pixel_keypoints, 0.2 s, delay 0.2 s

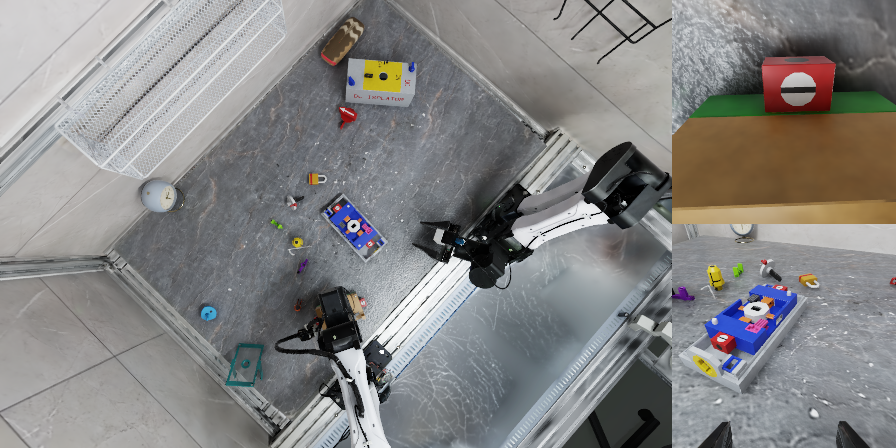R 231 30 855, -89 -30 35, 35 -94 7, 60. L 15 252 891, 1 7 100, -36 -93 7, 88. Camera 928, 0 -7 -100

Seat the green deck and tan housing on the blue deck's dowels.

R630539500580535500590498500 L505647502498607501511657502
